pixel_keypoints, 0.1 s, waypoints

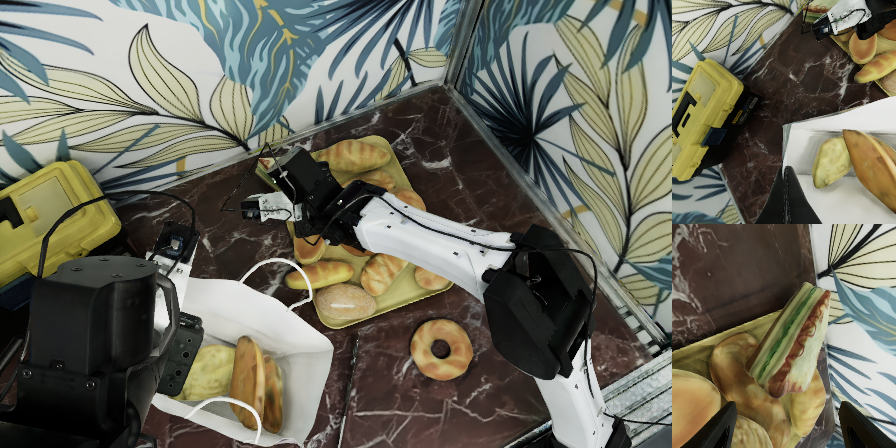R -57 -55 779, -25 -23 94, -9 -96 -26, 72. L -191 92 453, -20 -19 96, 89 36 26, 2. Camera 774, -1 -46 -89

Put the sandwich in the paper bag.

R483475505472491504467421505 L289717500328633499312625501
